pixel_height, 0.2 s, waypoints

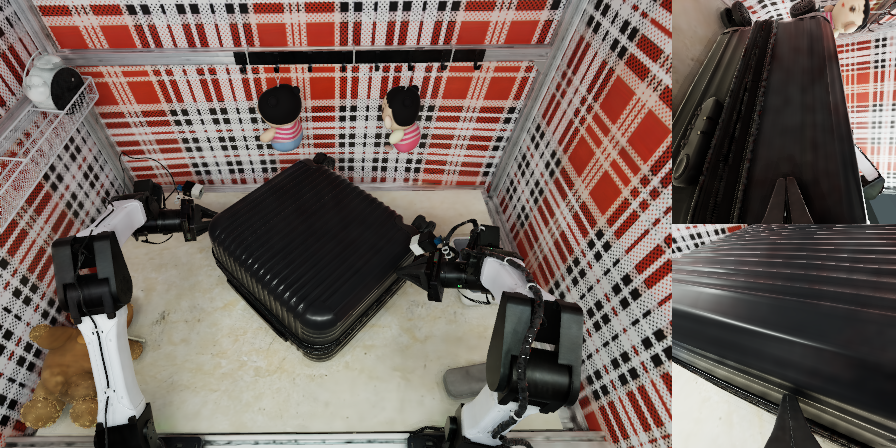R 143 719 452, -89 36 28, 33 8 94, 0. L -292 722 613, 96 19 21, 21 -97 -10, 0. Camera 885, 0 77 64, 100 1 0

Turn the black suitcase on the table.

R403262172512496498500 L232232163497510501500
